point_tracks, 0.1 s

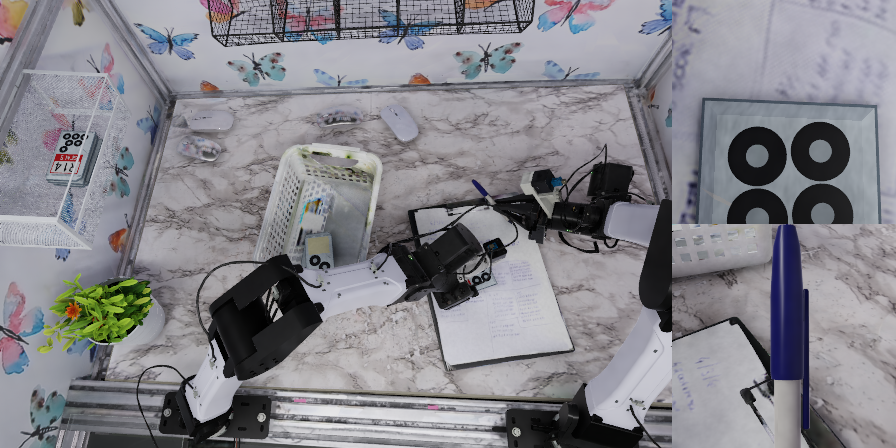R 322 -35 855, -85 -18 49, 40 -83 39, 7. L 245 106 843, 62 15 77, 32 84 -43, 57. Camera 854, -11 -41 -90
0: (568.8, 217.0, 0.796)
1: (498.7, 212.0, 0.850)
2: (502.3, 200.6, 0.860)
10: (435.4, 275.0, 0.750)
11: (472.1, 297.4, 0.826)
12: (454.2, 261.4, 0.859)

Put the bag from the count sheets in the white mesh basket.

0: (574.1, 196.4, 0.782)
1: (506.6, 202.7, 0.863)
2: (509.1, 194.7, 0.871)
10: (428.5, 269.5, 0.714)
11: (465.4, 287.4, 0.796)
12: (447.6, 256.6, 0.823)
